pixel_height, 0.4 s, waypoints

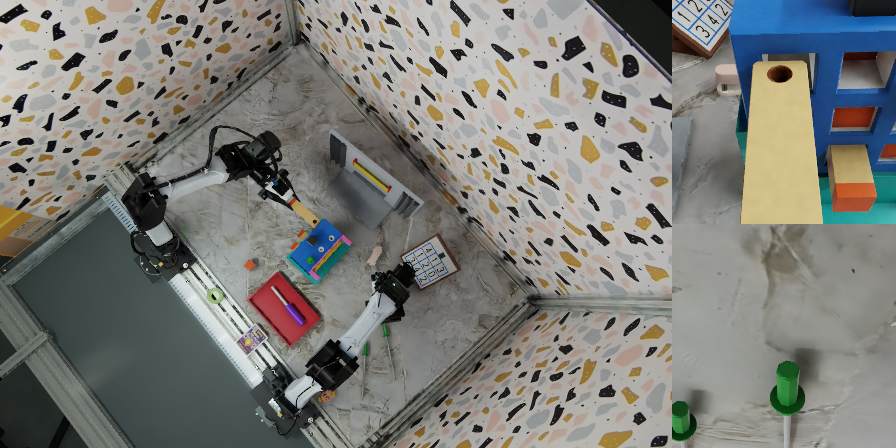R 146 1431 -64, 7 91 -41, 98 1 18, 35. L -120 1320 269, 69 40 -60, -66 1 -75, 26. Camera 1508, 0 99 16, 100 0 0

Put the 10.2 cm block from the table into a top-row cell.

R384320077500500500501 L294204186500501500474
